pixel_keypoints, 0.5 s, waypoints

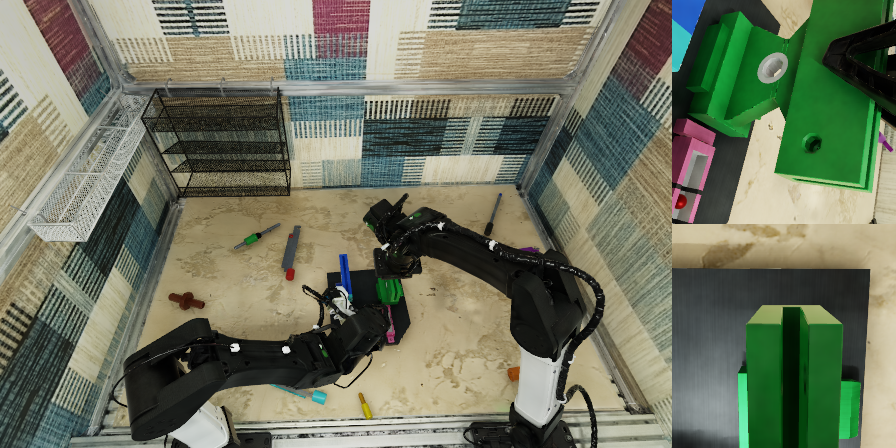R 133 118 899, -3 43 90, 100 -6 6, 20. L 98 197 822, 48 -24 84, 46 -75 -48, 23. Camera 872, -1 -65 -76

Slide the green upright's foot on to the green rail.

R563546501541575500565572502 L521673500548624502540640498
